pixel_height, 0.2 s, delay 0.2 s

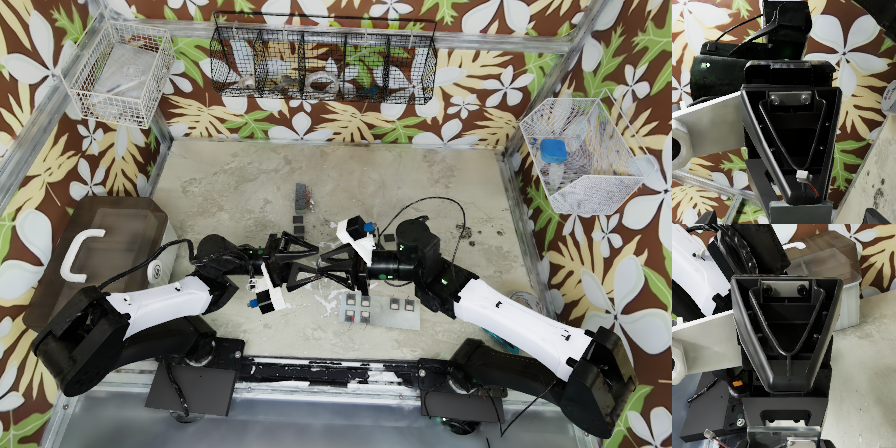R -11 654 307, -98 19 9, 14 26 96, 28. L -30 653 313, 98 -17 -9, 14 95 -28, 64. Camera 926, 1 85 52, 100 -2 0

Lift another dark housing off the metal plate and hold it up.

R325264275500501501487 L315262273500500500501
